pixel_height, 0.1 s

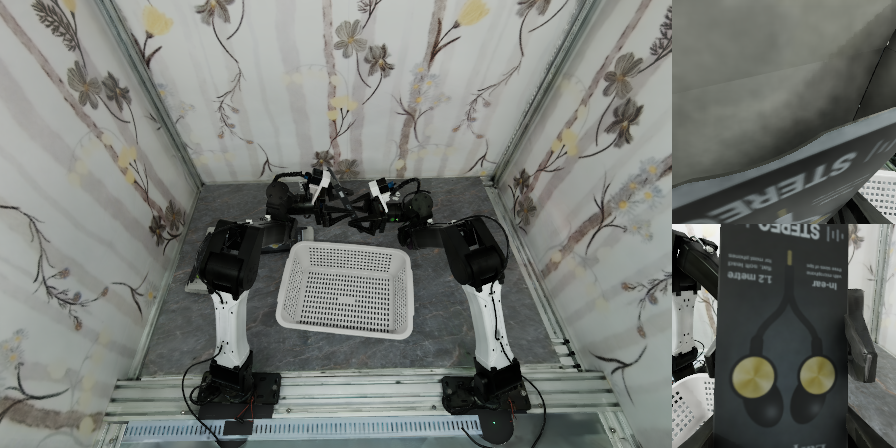R 31 681 564, -99 -11 -11, -13 13 98, 69. L 23 637 568, 100 -8 -3, -3 -3 -100, 70. Camera 883, -1 79 61, 100 2 0

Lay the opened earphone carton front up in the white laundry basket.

R351214202504500500490 L349203246500500500499
